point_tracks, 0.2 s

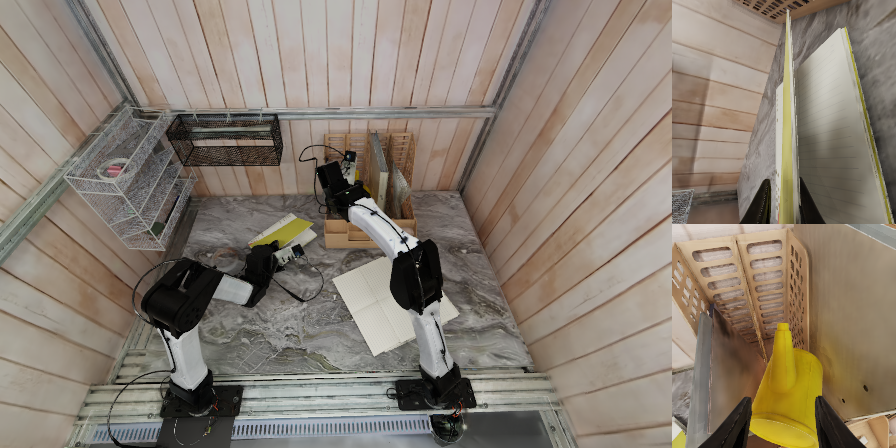R 46 -128 927, 24 -36 90, 96 22 -17, 47. L -204 72 996, 8 -50 86, 35 82 45, 19. Camera 879, -1 -64 -77
0: (341.8, 194.1, 0.819)
1: (340.1, 182.2, 0.933)
2: (360.5, 186.3, 0.921)
10: (266.6, 267.0, 0.893)
11: (279.2, 249.5, 1.005)
12: (274.1, 240.5, 0.987)

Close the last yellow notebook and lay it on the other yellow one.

0: (344.8, 191.2, 0.857)
1: (342.4, 179.7, 0.970)
2: (362.2, 183.8, 0.960)
10: (267.1, 264.5, 0.895)
11: (280.7, 254.8, 1.016)
12: (274.5, 241.2, 0.999)
